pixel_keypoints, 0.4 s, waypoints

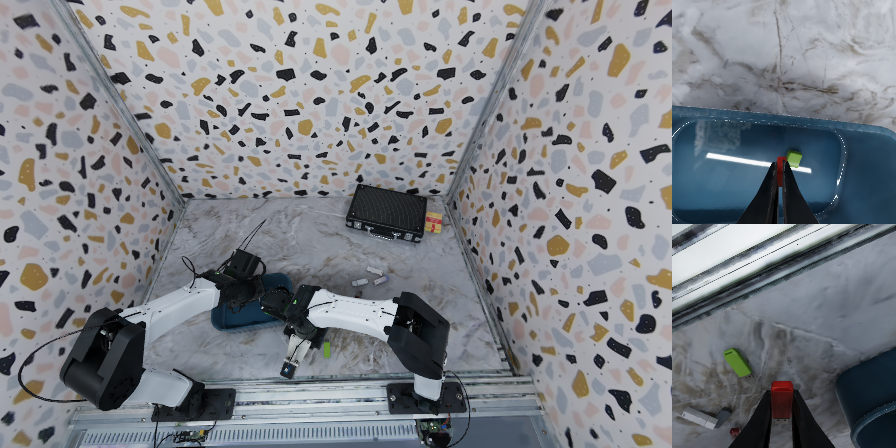R -81 321 777, -5 62 78, -93 -32 19, 16. L -255 215 882, 5 27 96, 93 -35 5, 7. Camera 880, 1 -63 -78

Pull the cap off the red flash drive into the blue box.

R468666551475685550468686540 L408603516423606513417608512
